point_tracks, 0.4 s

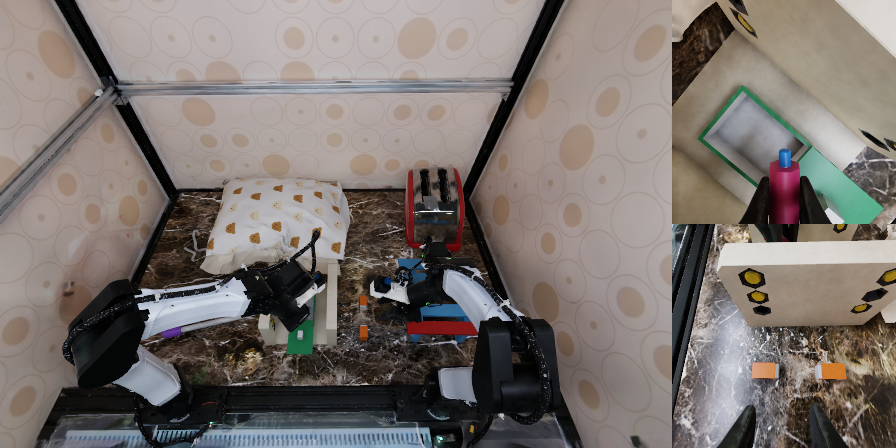R 120 218 802, -71 44 54, 2 -76 65, 40. L -95 239 834, 27 42 86, 64 59 -49, 19. Camera 866, 0 -64 -76
0: (423.1, 293.6, 0.736)
1: (383.6, 320.0, 0.782)
2: (381.8, 298.0, 0.821)
10: (281.4, 304.4, 0.730)
11: (304.9, 318.8, 0.824)
12: (296.3, 308.1, 0.843)

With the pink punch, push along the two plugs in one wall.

0: (423.1, 293.7, 0.736)
1: (383.6, 320.0, 0.782)
2: (381.8, 298.0, 0.821)
10: (279.4, 302.9, 0.722)
11: (304.8, 321.8, 0.806)
12: (302.6, 312.5, 0.823)
